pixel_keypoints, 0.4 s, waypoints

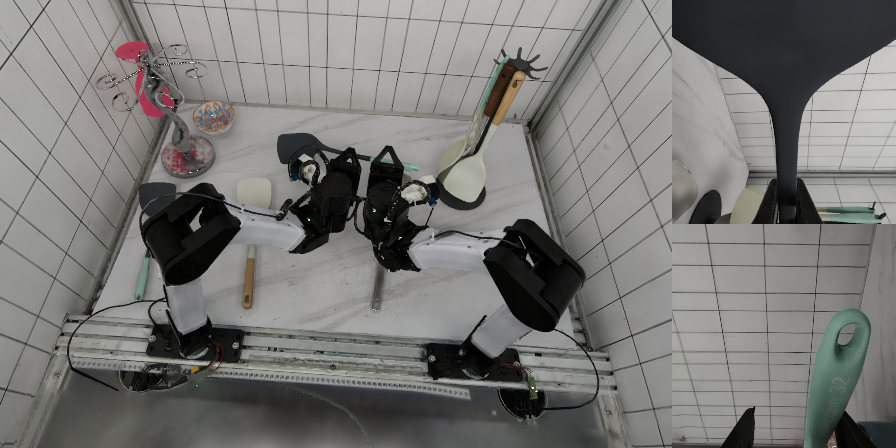R 111 -141 837, 16 -84 52, -1 52 85, 49. L 32 -155 858, 22 -82 53, 7 -53 -84, 10. Camera 867, 3 -51 -86

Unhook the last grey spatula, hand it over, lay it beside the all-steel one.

R547485481555399479552433486 L502457497514388500514398491
